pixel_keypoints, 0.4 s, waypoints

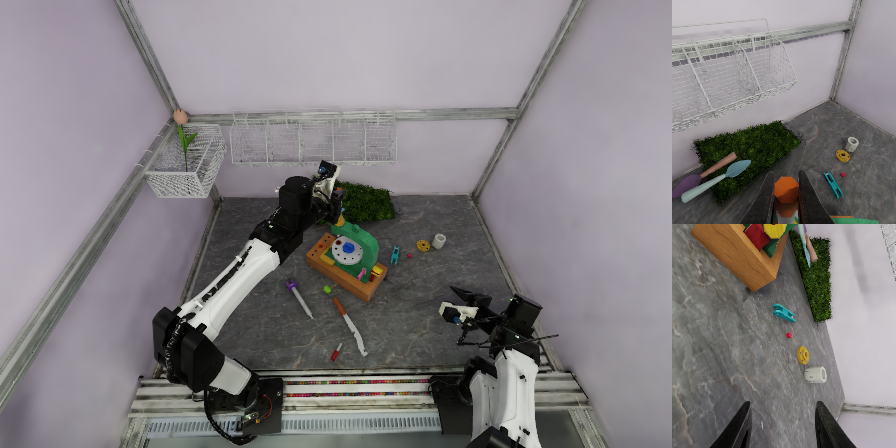R 340 212 803, -47 -33 82, 24 -94 -25, 42. L 9 -83 732, 56 -46 69, 82 44 -37, 14. Camera 888, 0 -63 -78

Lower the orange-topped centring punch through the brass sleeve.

R653646500611624501619592499 L475488512507462512498456508
